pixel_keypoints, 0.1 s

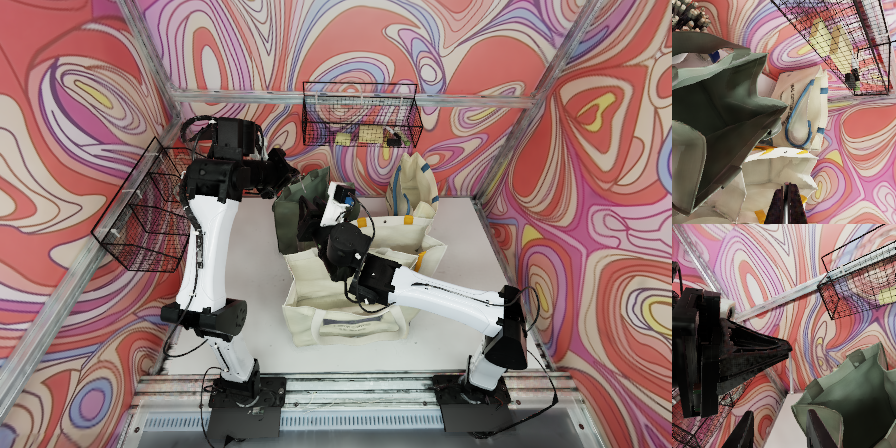R -60 -50 626, -40 -76 51, 79 0 62, 35. L -101 -122 672, 50 -15 85, 67 -56 -49, 2. Camera 886, 1 -63 -78

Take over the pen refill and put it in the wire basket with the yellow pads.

R493530502461466499485468506 L422424492460420495456426490
